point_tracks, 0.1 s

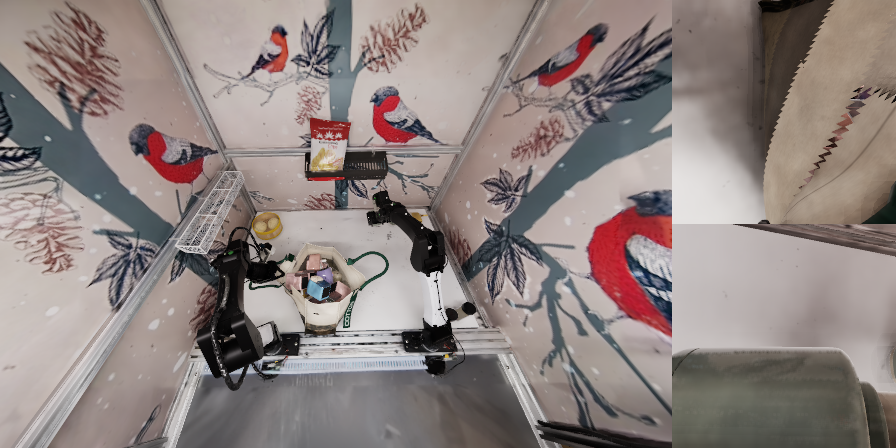R 225 -28 1036, -1 12 99, 98 -19 4, 81. L -224 204 760, 53 32 78, 84 -32 -43, 10. Camera 884, 0 -65 -76
0: (382.4, 215.2, 0.917)
1: (367.9, 220.7, 1.034)
2: (385.7, 217.2, 1.038)
10: (254.7, 270.8, 0.666)
11: (283.2, 273.7, 0.753)
12: (277.9, 275.3, 0.766)

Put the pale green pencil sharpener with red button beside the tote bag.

0: (383.6, 213.8, 0.955)
1: (372.6, 216.6, 1.074)
2: (383.2, 215.9, 1.076)
10: (254.6, 270.8, 0.665)
11: (282.7, 273.9, 0.754)
12: (278.3, 275.2, 0.765)
